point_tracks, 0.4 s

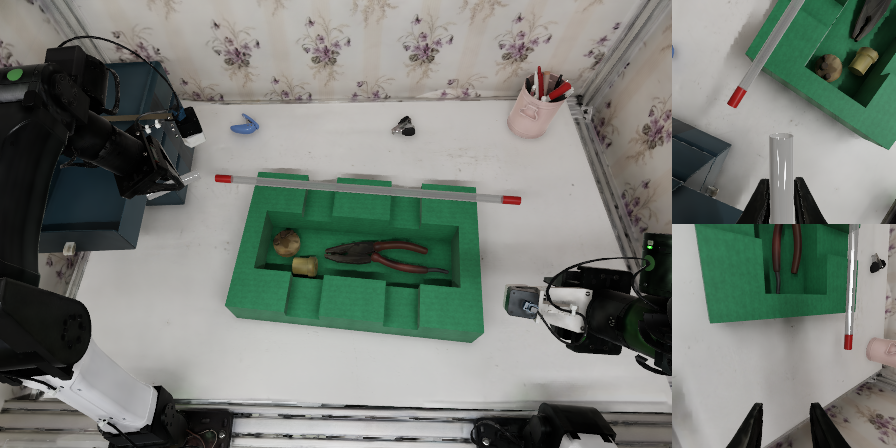R 299 98 551, -15 -6 99, 12 -99 -4, 32. L -263 -70 643, 36 27 89, 46 79 -42, 15. Camera 748, -4 -47 -88
0: (627.5, 320.5, 0.433)
1: (548.9, 313.2, 0.552)
2: (554.1, 276.6, 0.550)
10: (109.3, 148.0, 0.536)
11: (176.9, 188.5, 0.636)
12: (170.8, 172.7, 0.650)

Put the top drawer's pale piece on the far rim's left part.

0: (627.5, 320.4, 0.433)
1: (548.9, 313.4, 0.552)
2: (554.1, 276.5, 0.550)
10: (163.9, 151.5, 0.578)
11: (218.8, 189.6, 0.677)
12: (217.1, 175.5, 0.688)
